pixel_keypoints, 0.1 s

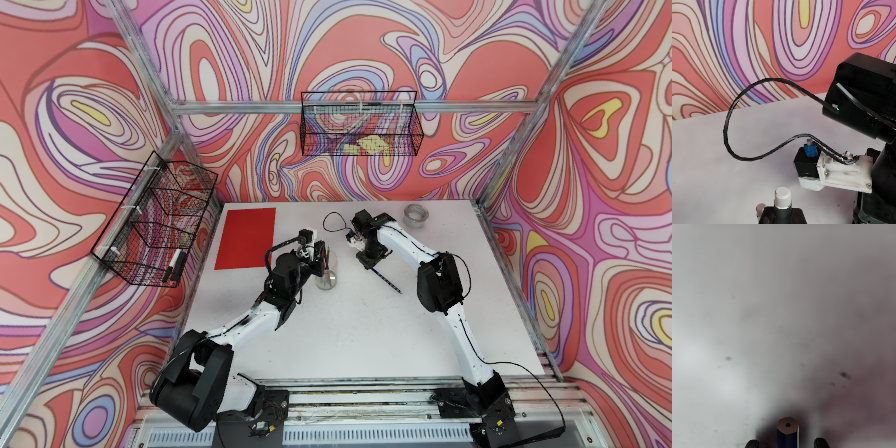R 122 150 1015, -3 61 80, 72 -54 43, 25. L -46 64 838, 44 -59 68, 90 27 -35, 6. Camera 904, -1 -62 -78

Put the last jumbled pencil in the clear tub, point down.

R537535503527567501537554505 L466579514489538511484535508
